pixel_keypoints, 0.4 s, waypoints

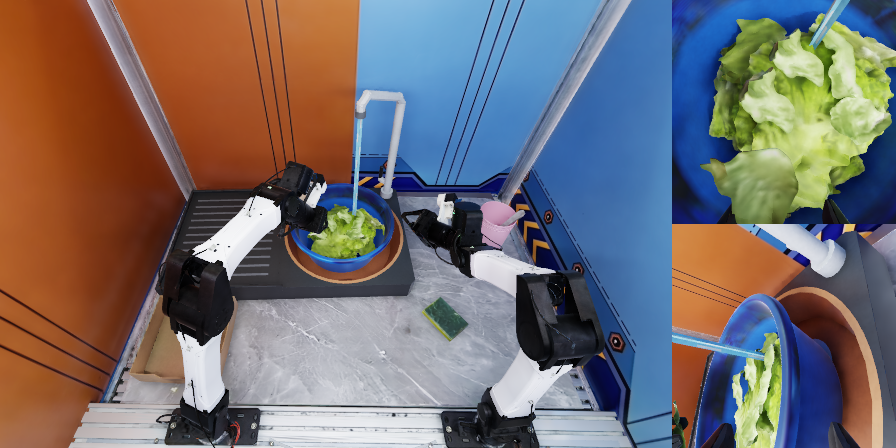R 210 -8 914, -57 -33 76, 58 50 65, 51. L -51 -3 891, 35 21 91, 89 22 -40, 43. Camera 860, 0 -65 -76

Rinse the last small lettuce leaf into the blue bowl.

R608518500567485497579506503 L480461528508473526490471523
